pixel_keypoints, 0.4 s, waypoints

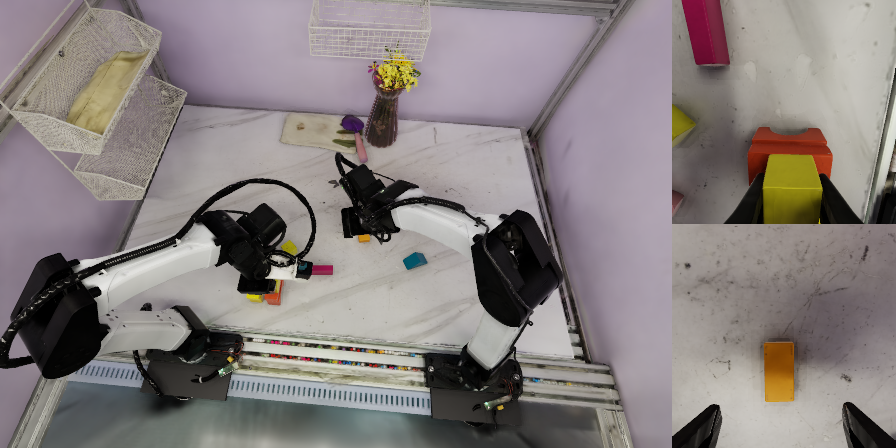R 75 1 878, -5 13 99, 99 -10 7, 81. L -145 133 802, 20 50 84, -8 86 -50, 29. Camera 832, 2 -50 -87

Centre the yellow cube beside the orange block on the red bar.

R538490500508503500551497501 L416554502433612493439565509
